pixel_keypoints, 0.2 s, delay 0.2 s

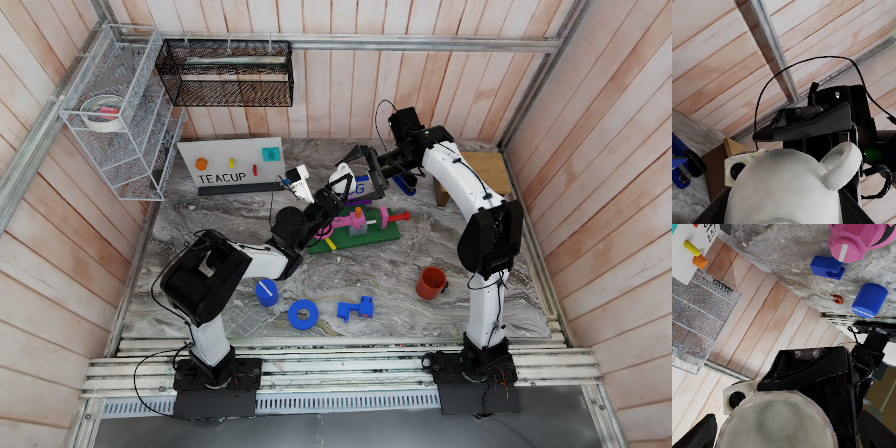R 27 -101 893, -90 34 26, 36 93 0, 89. L 18 -102 888, 61 -76 22, 28 -5 -96, 61. Camera 950, 2 -54 -84

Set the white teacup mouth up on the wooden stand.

R556407493500401493517469497 L476493500513432504502441496
